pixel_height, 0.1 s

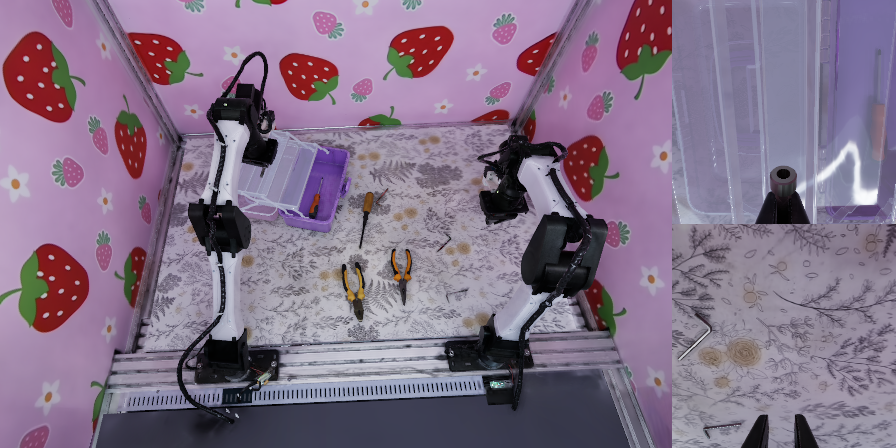R 381 854 493, 0 100 -2, 100 0 4, 16. L -213 803 648, 7 97 22, 97 -1 -25, 6. Camera 971, -2 87 49, 100 3 0

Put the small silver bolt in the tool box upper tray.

R492220117500500500499 L264174132489497503494
